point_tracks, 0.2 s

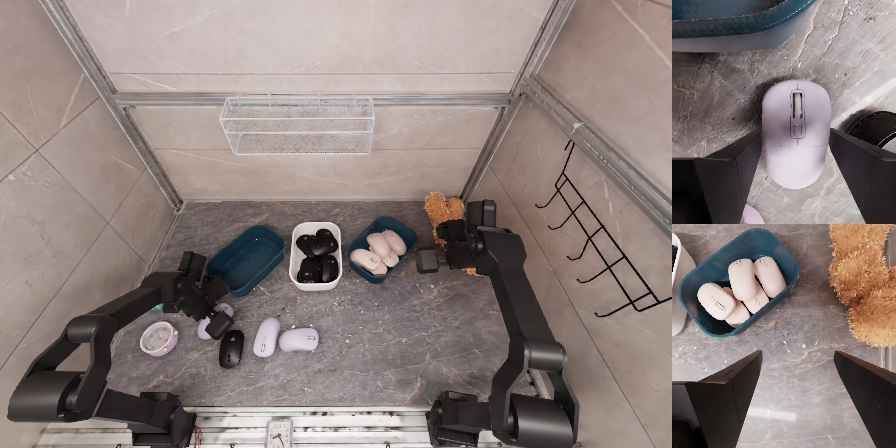R 279 95 719, -5 21 98, 99 -9 7, 65. L -348 267 790, 8 56 82, 79 47 -40, 53. Camera 803, 0 -65 -76
0: (466.1, 255.7, 0.602)
1: (426.7, 261.7, 0.716)
2: (458.2, 258.6, 0.722)
10: (193.6, 303.3, 0.691)
11: (222.8, 324.6, 0.775)
12: (207.2, 309.3, 0.804)

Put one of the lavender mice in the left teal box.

0: (466.2, 255.6, 0.602)
1: (426.5, 261.7, 0.716)
2: (458.5, 258.6, 0.722)
10: (191.8, 301.3, 0.682)
11: (220.3, 321.9, 0.768)
12: (206.8, 308.7, 0.793)
